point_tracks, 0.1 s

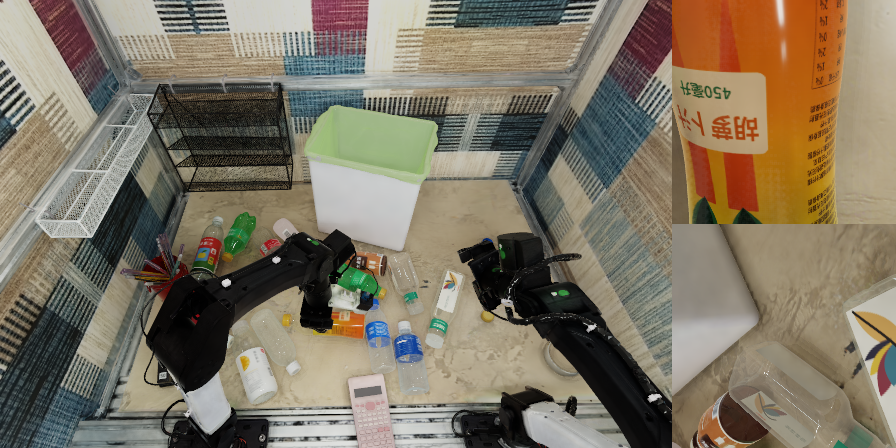R 298 100 780, -14 -9 99, 45 88 15, 87. L -29 211 825, 9 66 75, -11 75 -65, 73. Camera 868, -2 -63 -78
0: (504.6, 283.6, 0.661)
1: (461.5, 248.4, 0.772)
2: (480.6, 290.1, 0.787)
10: (316.9, 287.5, 0.735)
11: (320.6, 333.4, 0.795)
12: (326.0, 296.8, 0.855)

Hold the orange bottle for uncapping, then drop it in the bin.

0: (504.5, 283.4, 0.661)
1: (461.4, 248.1, 0.771)
2: (480.7, 290.2, 0.787)
10: (323.0, 294.9, 0.774)
11: (327.0, 337.2, 0.836)
12: (330.9, 301.9, 0.894)
